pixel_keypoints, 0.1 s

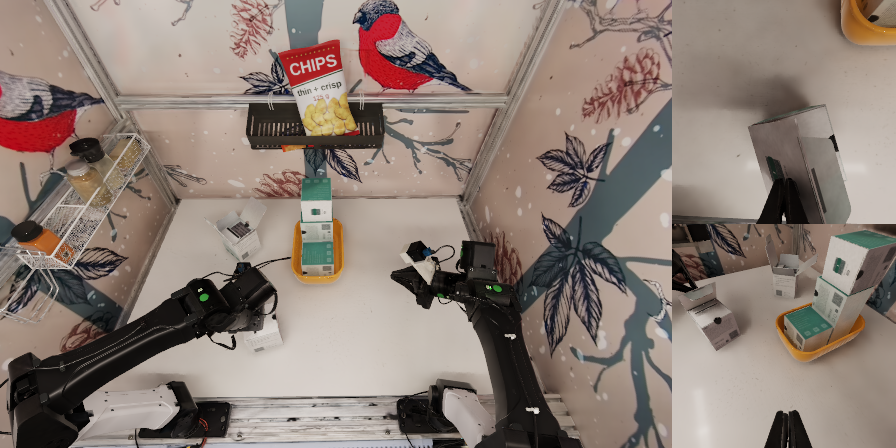R 142 123 719, -79 -6 60, 48 -67 57, 0. L -212 222 743, -4 28 96, 100 0 4, 0. Camera 874, 0 -64 -76

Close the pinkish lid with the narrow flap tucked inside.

L414632526432629524424629524
